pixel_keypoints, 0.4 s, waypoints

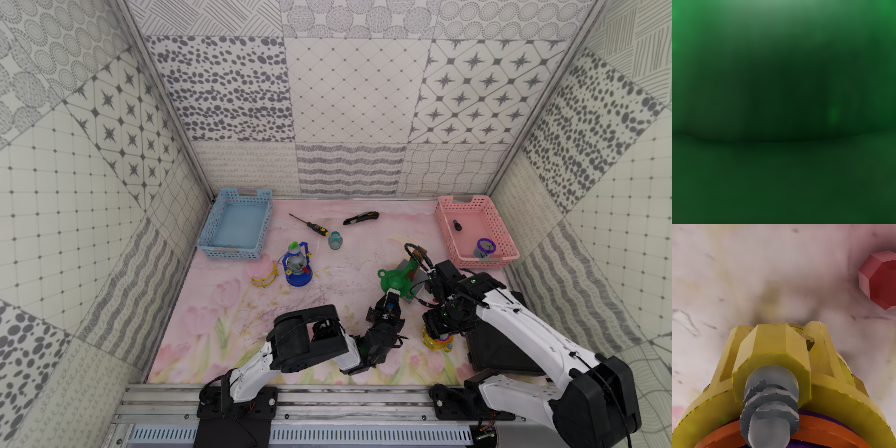R 290 292 788, 0 63 77, 97 -19 16, 66. L 166 217 859, 35 -66 66, 93 29 -20, 23. Camera 886, 1 -63 -77

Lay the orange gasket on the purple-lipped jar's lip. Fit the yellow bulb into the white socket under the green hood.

R618632500591662501617653499 L545662498560610499550604497
